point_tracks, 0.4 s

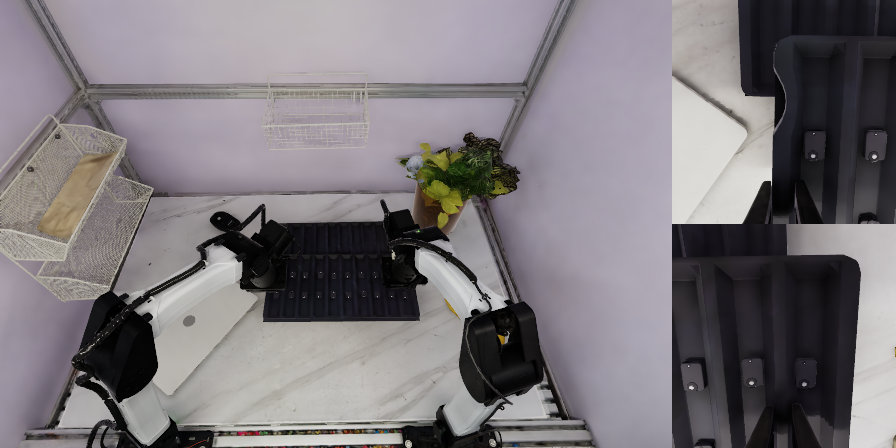R 155 144 904, -1 44 90, 100 -1 1, 12. L -166 147 899, -2 36 93, 100 0 2, 11. Camera 905, 0 -63 -77
0: (406.8, 265.6, 0.796)
1: (391.7, 281.7, 0.903)
2: (404.4, 281.6, 0.904)
10: (261.1, 271.7, 0.787)
11: (275.6, 283.0, 0.899)
12: (262.9, 283.0, 0.898)

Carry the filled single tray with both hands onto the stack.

0: (392.6, 230.9, 0.849)
1: (381.7, 248.3, 0.958)
2: (389.2, 248.2, 0.959)
10: (255.6, 237.4, 0.838)
11: (268.6, 251.0, 0.952)
12: (261.0, 251.0, 0.951)
